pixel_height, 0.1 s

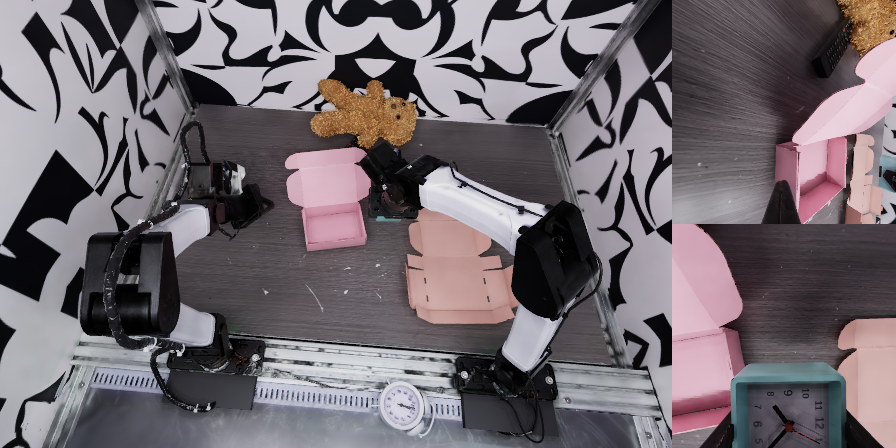R 130 729 454, 2 92 39, 100 -1 -3, 60. L -157 750 475, 57 65 50, 70 -71 13, 0. Camera 840, 1 87 49, 100 -1 0

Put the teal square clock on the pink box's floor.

R374208109501496500486 L269205090500500500500
